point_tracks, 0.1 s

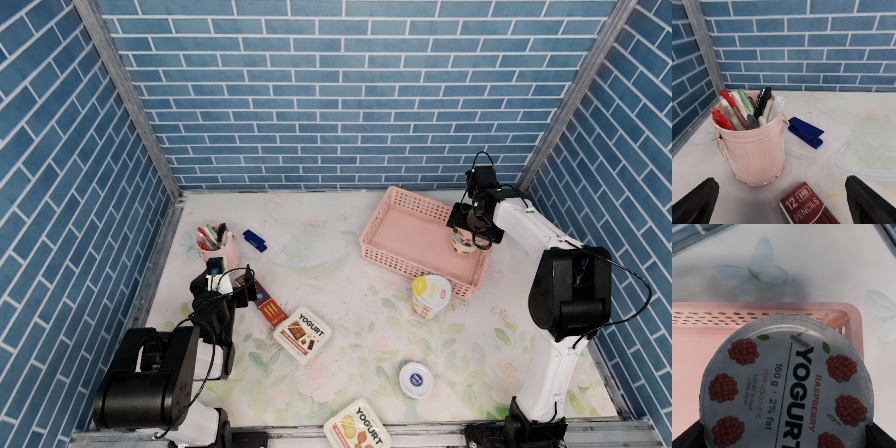R 372 12 976, 20 23 95, 90 35 -28, 86. L -264 115 878, -12 -64 76, 99 -6 10, 92. Camera 874, 1 -64 -77
0: (480.8, 217.5, 0.862)
1: (453.6, 221.7, 0.991)
2: (492.9, 235.3, 0.962)
10: (221.8, 311.9, 0.787)
11: (251.2, 269.5, 0.884)
12: (204.1, 273.1, 0.872)

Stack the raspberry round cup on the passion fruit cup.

0: (479.2, 218.8, 0.872)
1: (455.0, 223.6, 0.999)
2: (488.6, 235.4, 0.973)
10: (221.8, 311.8, 0.787)
11: (251.2, 269.5, 0.884)
12: (204.1, 273.0, 0.872)
